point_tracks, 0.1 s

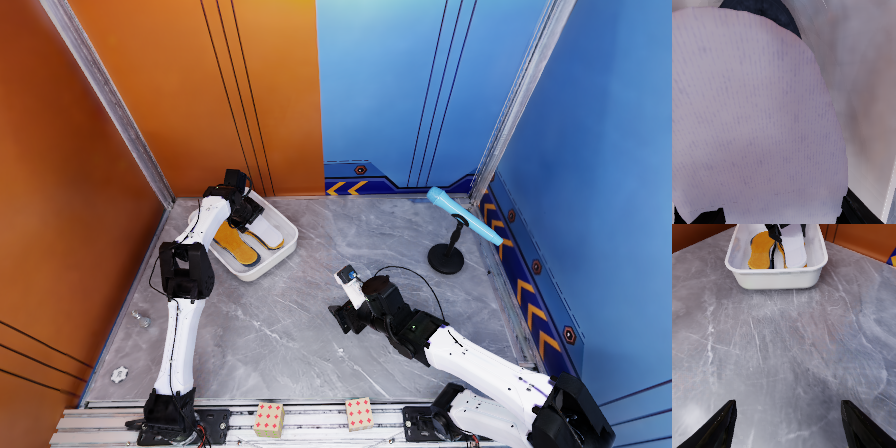R 21 188 793, -56 -7 83, 73 -53 44, 75. L -285 -13 1101, 12 26 96, 63 -77 13, 62. Camera 878, -1 -65 -76
0: (376.5, 314.6, 0.694)
1: (330.5, 312.1, 0.772)
2: (358.0, 288.0, 0.814)
10: (239.2, 209.7, 0.985)
11: (261.2, 211.1, 1.106)
12: (245.5, 229.2, 1.095)

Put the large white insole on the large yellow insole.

0: (376.6, 314.6, 0.693)
1: (330.4, 312.1, 0.772)
2: (358.0, 287.8, 0.814)
10: (239.4, 209.7, 0.987)
11: (262.6, 209.3, 1.108)
12: (244.5, 230.4, 1.096)
